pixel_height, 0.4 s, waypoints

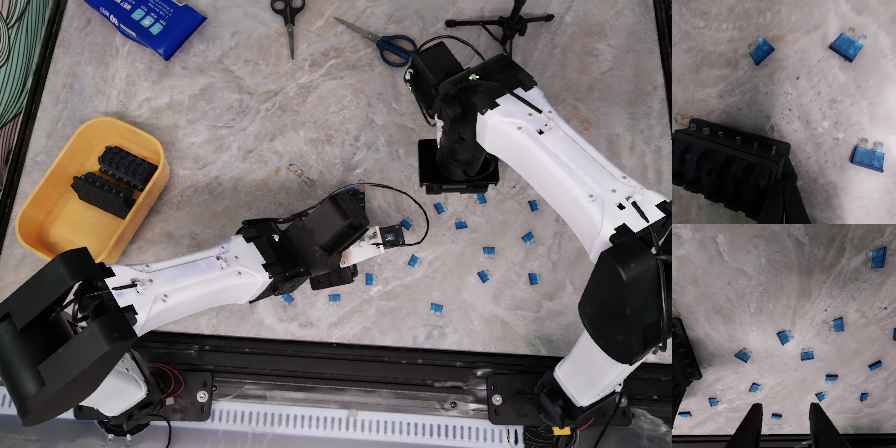R 142 735 292, 4 100 -2, 100 -4 -1, 31. L -7 822 226, 36 88 31, 21 25 -95, 0. Camera 845, -3 95 31, 100 3 0

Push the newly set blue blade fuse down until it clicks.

R449186110500500500499 L343253010496500505500
